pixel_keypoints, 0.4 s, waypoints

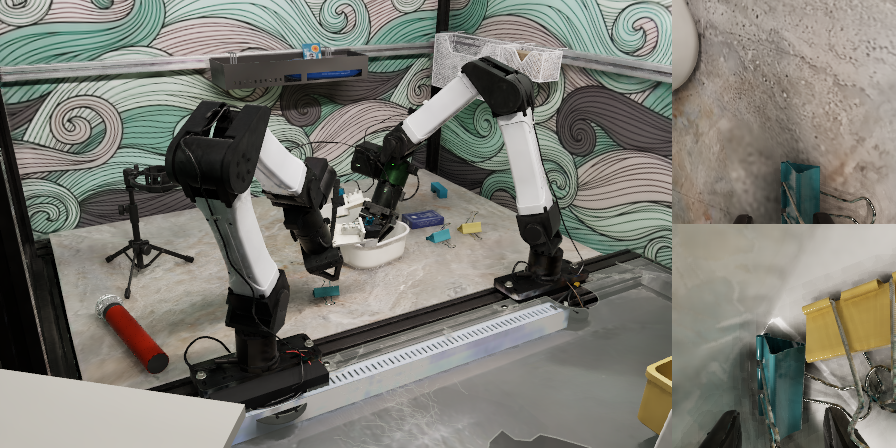R 70 46 1320, -36 93 2, 27 8 96, 35. L -9 87 1162, 28 62 74, 20 71 -67, 29. Camera 603, 0 -92 -39

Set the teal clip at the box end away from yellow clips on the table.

R552459501531535514534535489 L466510462489587461483553467
